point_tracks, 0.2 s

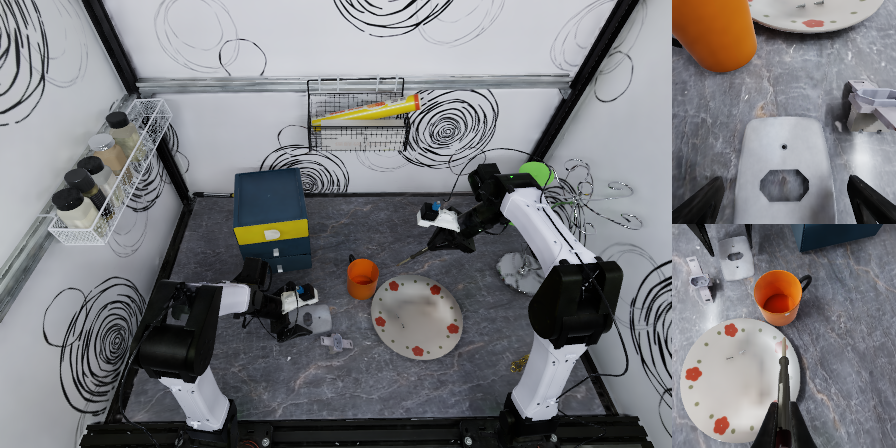R 237 52 844, -60 48 64, 7 -76 64, 9. L -81 240 910, 73 34 60, 16 76 -63, 92. Camera 886, 1 -64 -77
0: (475.5, 221.1, 0.767)
1: (434.0, 250.0, 0.835)
2: (432.8, 240.4, 0.853)
10: (266.3, 306.4, 0.838)
11: (307.3, 336.2, 0.874)
12: (303.0, 296.5, 0.945)

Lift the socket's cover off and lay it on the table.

0: (475.5, 221.0, 0.767)
1: (433.9, 248.5, 0.838)
2: (433.0, 241.9, 0.850)
10: (264.1, 296.6, 0.799)
11: (308.8, 325.4, 0.835)
12: (302.6, 287.9, 0.904)
